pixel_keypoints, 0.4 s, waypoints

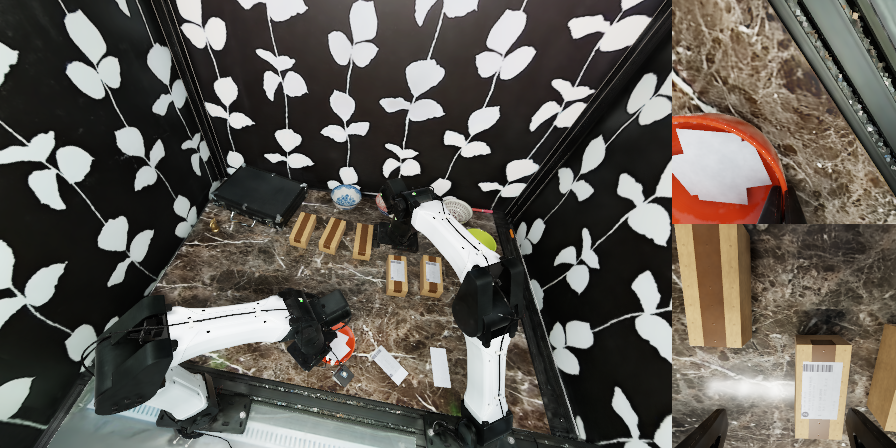R 161 70 826, -5 48 88, 99 14 -3, 75. L -41 325 690, 15 69 71, -70 58 -42, 5. Camera 797, 3 -64 -77

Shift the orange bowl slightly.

R560505507533528509568536508 L470669502471712490485689509
